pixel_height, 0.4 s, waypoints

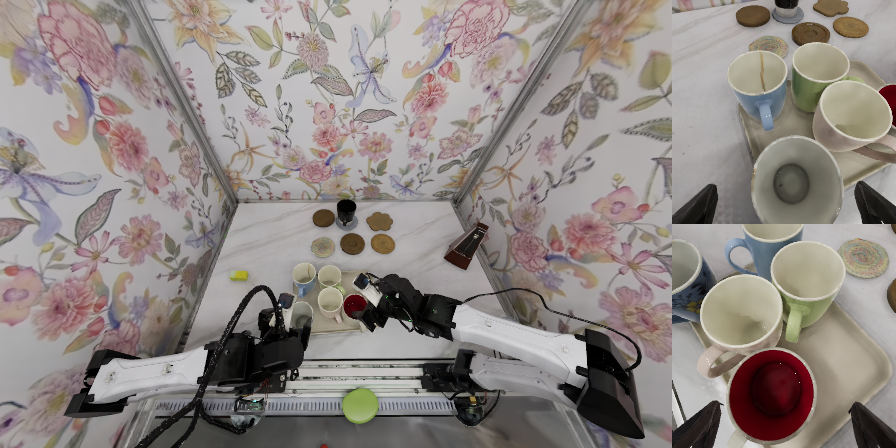R 87 671 246, -58 72 38, 55 0 83, 94. L -124 658 201, 25 59 76, 95 -1 -31, 94. Camera 793, 0 77 64, 100 0 0

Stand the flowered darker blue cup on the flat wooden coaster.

R363308112499498499501 L294316135500500500501
